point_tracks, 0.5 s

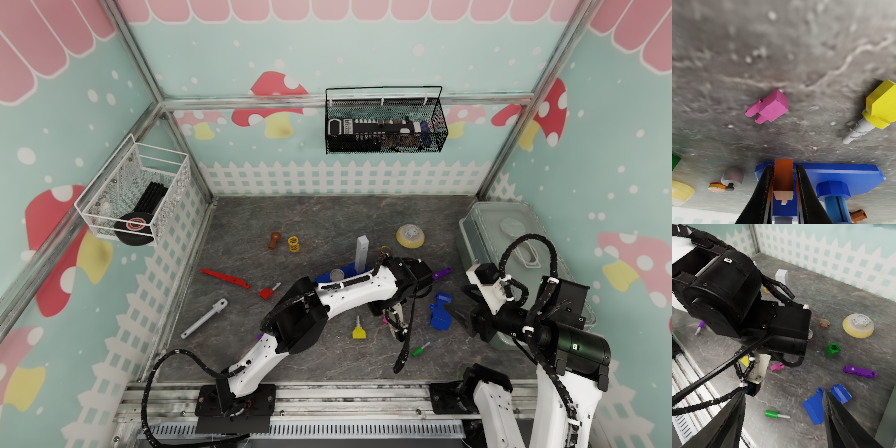R 270 166 636, -59 -16 79, 75 -47 46, 59. L 129 241 865, -8 44 89, -91 33 -25, 14. Camera 883, 0 -63 -78
0: (517.1, 322.8, 0.541)
1: (447.9, 310.0, 0.618)
2: (467.9, 289.0, 0.654)
10: (388.9, 295.4, 0.758)
11: (374.1, 306.5, 0.861)
12: (384.0, 302.0, 0.869)

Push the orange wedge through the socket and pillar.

0: (517.1, 322.7, 0.541)
1: (447.7, 310.1, 0.618)
2: (468.0, 288.8, 0.654)
10: (388.0, 295.3, 0.770)
11: (374.9, 304.4, 0.875)
12: (380.8, 301.9, 0.880)
